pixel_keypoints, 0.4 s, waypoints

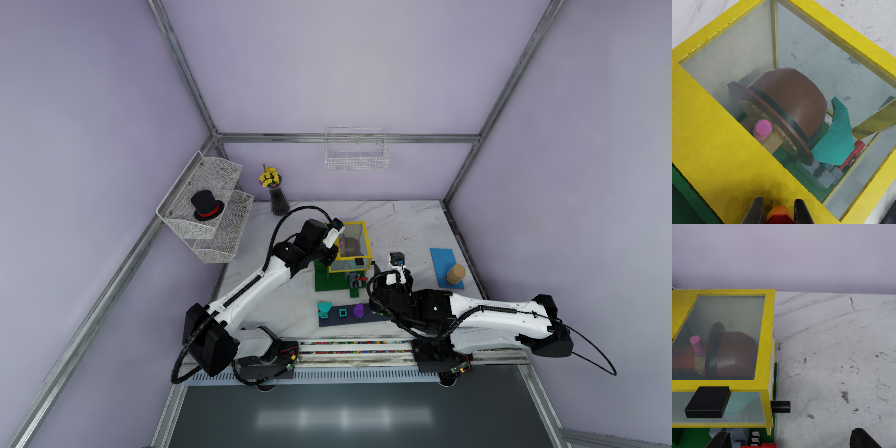R 159 138 694, -9 -52 85, 100 -7 7, 55. L -8 86 782, 47 2 88, 75 51 -42, 14. Camera 892, 1 -62 -78

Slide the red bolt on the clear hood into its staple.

R562609500537566500562563500 L476541496501544492489530504
